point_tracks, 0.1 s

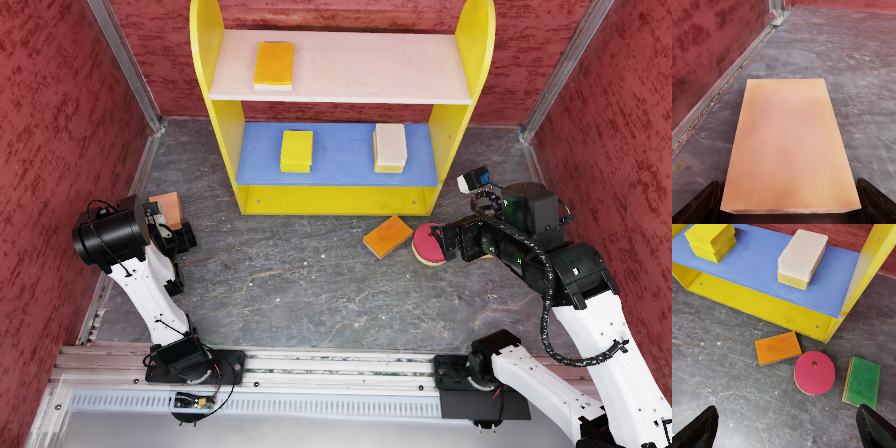R 224 -4 749, -33 -27 91, 91 -34 23, 90. L -436 8 1051, -26 -51 82, 96 -23 16, 86. Camera 923, 2 -53 -85
0: (503.5, 241.5, 0.641)
1: (432.1, 232.0, 0.736)
2: (482.4, 211.8, 0.762)
10: (163.6, 253.6, 0.952)
11: (188.3, 222.3, 1.059)
12: (146.3, 231.9, 1.042)

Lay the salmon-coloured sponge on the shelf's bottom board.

0: (503.5, 241.4, 0.641)
1: (431.8, 232.0, 0.736)
2: (482.6, 211.6, 0.762)
10: (164.0, 250.7, 0.960)
11: (187.4, 219.1, 1.065)
12: (146.0, 228.6, 1.047)
